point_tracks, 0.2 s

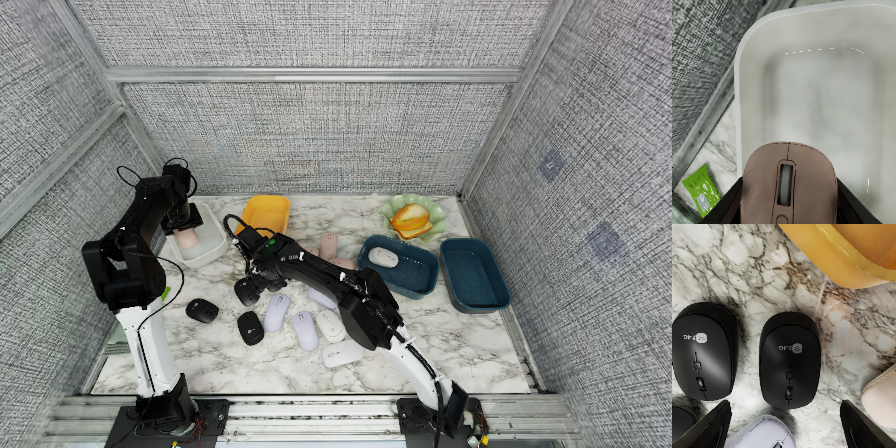R -195 156 815, -23 37 90, 77 -49 40, 77. L -490 16 875, -35 44 83, 79 -34 51, 58. Camera 797, 0 -64 -77
0: (271.7, 267.0, 0.708)
1: (256.5, 285.7, 0.796)
2: (284.7, 267.3, 0.835)
10: (178.5, 211.1, 0.776)
11: (196.0, 224.7, 0.895)
12: (169.9, 233.2, 0.855)

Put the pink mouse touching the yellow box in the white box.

0: (271.1, 266.2, 0.722)
1: (256.1, 284.4, 0.811)
2: (283.9, 266.6, 0.849)
10: (179.2, 212.9, 0.780)
11: (192.9, 227.3, 0.894)
12: (174.8, 233.3, 0.866)
